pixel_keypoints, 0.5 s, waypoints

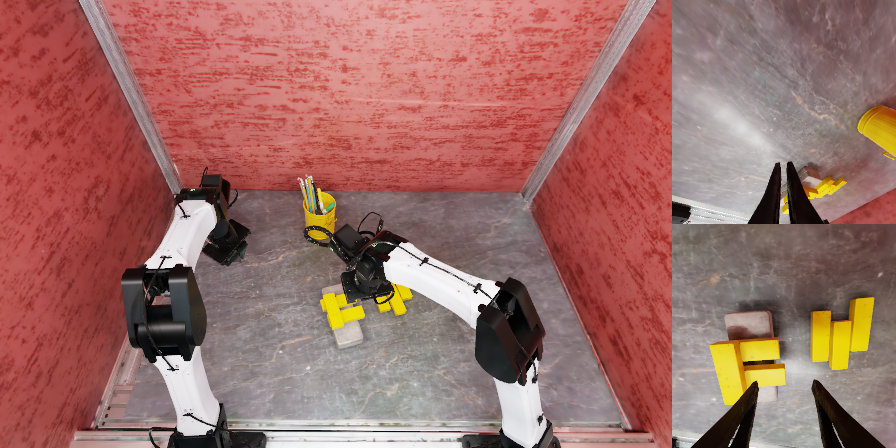R 64 166 876, -4 45 89, 97 -20 15, 51. L -244 83 908, 10 52 85, 56 -73 39, 4. Camera 888, 1 -63 -78

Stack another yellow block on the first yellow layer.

R569512607548558578575547582 L386514500405546498401553502
